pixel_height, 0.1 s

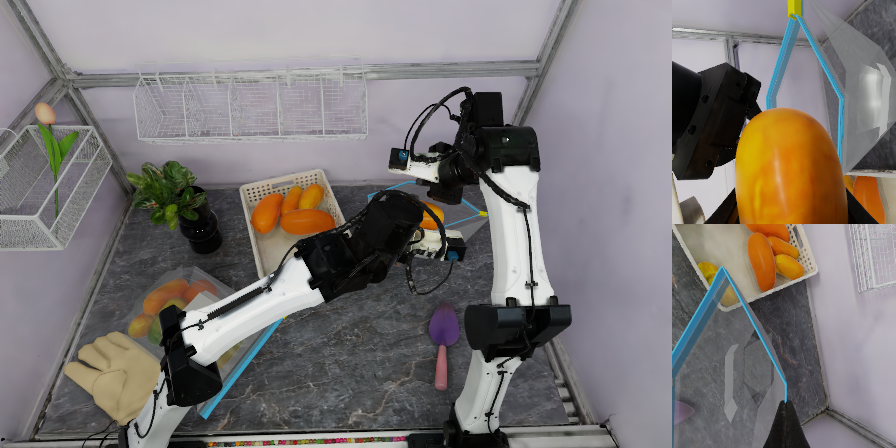R 168 535 544, -36 77 52, 19 -48 85, 1. L 132 531 460, 45 33 83, -10 94 -33, 52. Camera 875, 0 77 63, 100 1 0

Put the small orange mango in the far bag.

R422182341500500500499 L412211314498493500495
